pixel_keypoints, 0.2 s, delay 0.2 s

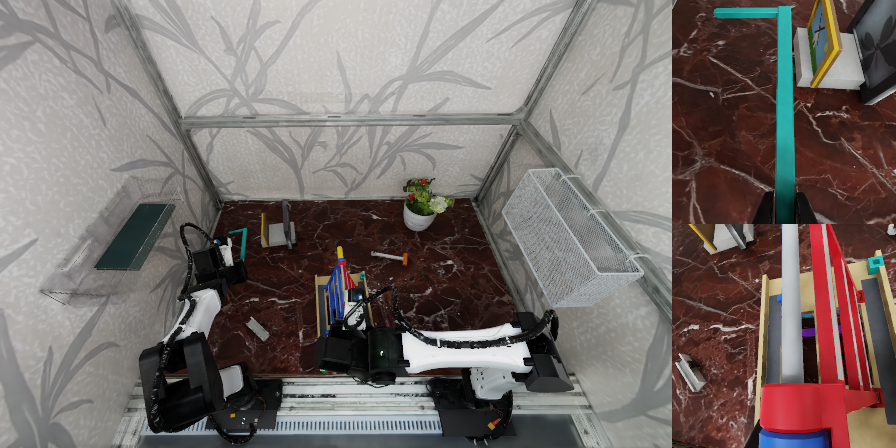R 13 253 700, -26 -9 96, 96 11 27, 22. L -313 138 891, 5 -13 99, 97 -22 -8, 12. Camera 888, -1 -64 -77

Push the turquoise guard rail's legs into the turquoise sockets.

R530703408502659422522661426 L404557415436536405431536414
